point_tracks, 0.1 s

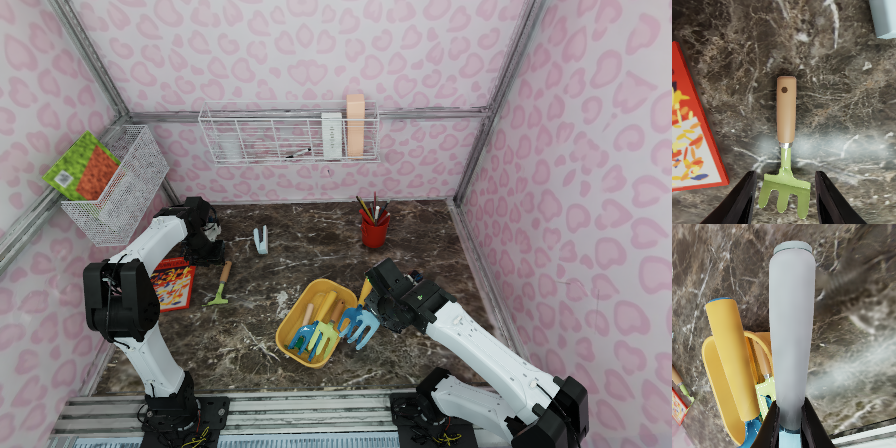R 108 214 767, -17 28 95, 67 73 -10, 17. L -375 120 927, 2 55 84, 100 -3 -1, 42. Camera 873, -2 -66 -75
0: (394.9, 307.1, 0.653)
1: (373.4, 302.5, 0.768)
2: (383.2, 313.3, 0.765)
10: (198.7, 243.8, 0.826)
11: (224.4, 262.6, 0.927)
12: (204.5, 263.2, 0.927)

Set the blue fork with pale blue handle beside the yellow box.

0: (407.5, 312.3, 0.665)
1: (381.9, 309.6, 0.776)
2: (387.5, 315.1, 0.776)
10: (198.7, 243.8, 0.826)
11: (224.5, 262.6, 0.926)
12: (204.5, 263.2, 0.927)
